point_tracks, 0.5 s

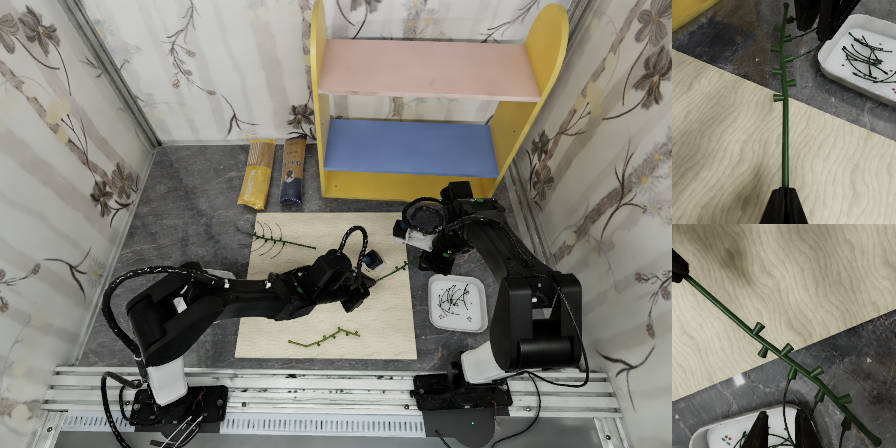R 209 95 887, -27 47 84, 41 -74 54, 16. L 82 142 900, 74 1 68, 44 75 -49, 4. Camera 894, -3 -54 -84
0: (450.7, 242.5, 0.786)
1: (421.8, 270.2, 0.877)
2: (426.1, 258.1, 0.897)
10: (333.3, 288.1, 0.819)
11: (372.7, 287.1, 0.894)
12: (367.9, 278.9, 0.906)

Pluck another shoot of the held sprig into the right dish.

0: (450.9, 241.1, 0.785)
1: (422.2, 268.5, 0.878)
2: (426.6, 256.0, 0.897)
10: (333.3, 288.1, 0.819)
11: (372.3, 286.5, 0.895)
12: (368.3, 279.5, 0.905)
